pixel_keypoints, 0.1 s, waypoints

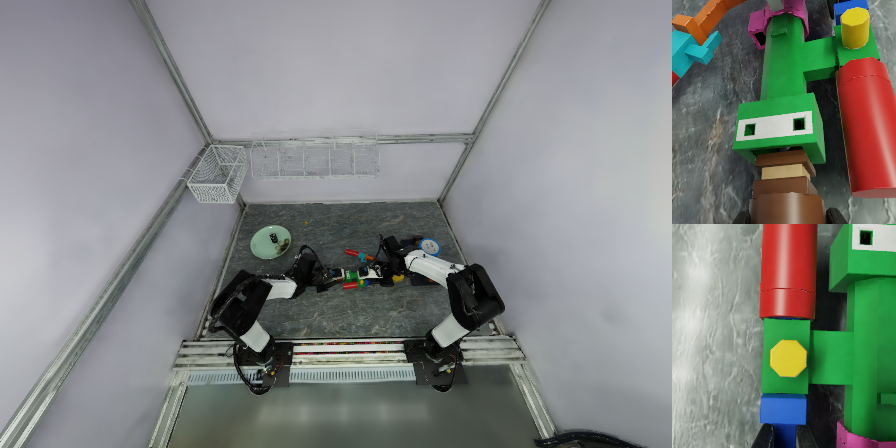R 148 243 878, -51 58 64, -14 -79 60, 12. L 3 234 898, 78 13 61, 15 91 -39, 33. Camera 889, -1 -62 -78

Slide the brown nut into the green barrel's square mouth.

R553567499534588503533582494 L480579503505582506504575493
